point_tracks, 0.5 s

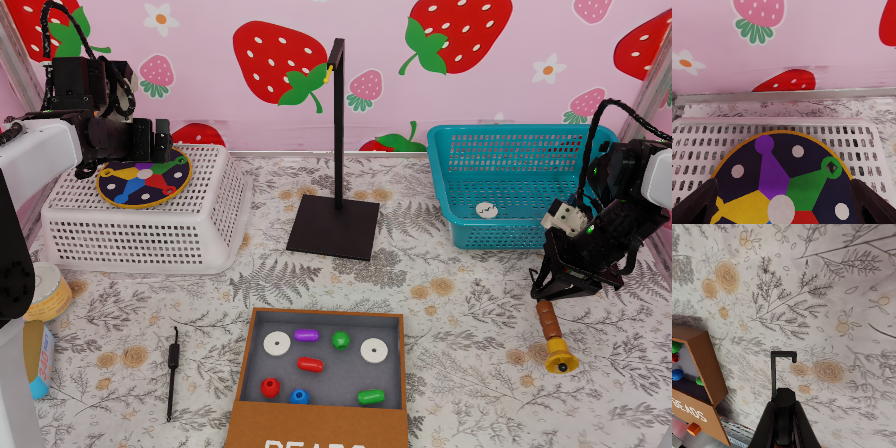R 293 95 749, -39 63 67, 92 34 21, 14. L -326 -137 879, 4 -12 99, 100 4 -4, 94. Camera 714, 0 -69 -73
0: (605.5, 239.6, 0.668)
1: (533.5, 287.8, 0.745)
2: (553.8, 295.4, 0.752)
10: (105.3, 138.3, 0.760)
11: (173.5, 142.3, 0.877)
12: (105.6, 140.1, 0.881)

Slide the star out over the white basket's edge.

0: (565.0, 242.8, 0.659)
1: (481.6, 275.9, 0.731)
2: (490.9, 284.0, 0.737)
10: (105.4, 138.5, 0.760)
11: (173.7, 142.4, 0.877)
12: (105.4, 140.2, 0.881)
